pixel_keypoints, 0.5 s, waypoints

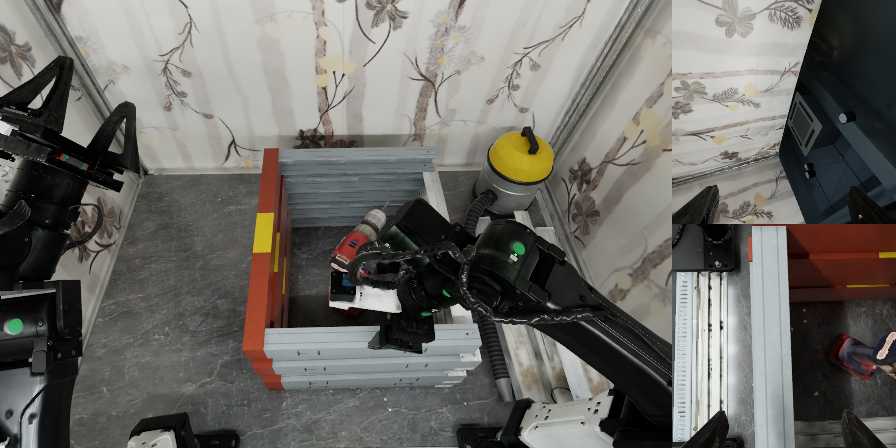R 59 141 598, -47 47 74, 1 -84 54, 73. L -251 -135 422, 31 -94 15, -18 -22 -96, 84. Camera 876, -1 -57 -82

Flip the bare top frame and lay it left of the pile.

R583604503535701491530606501 L216464504224264514295341501
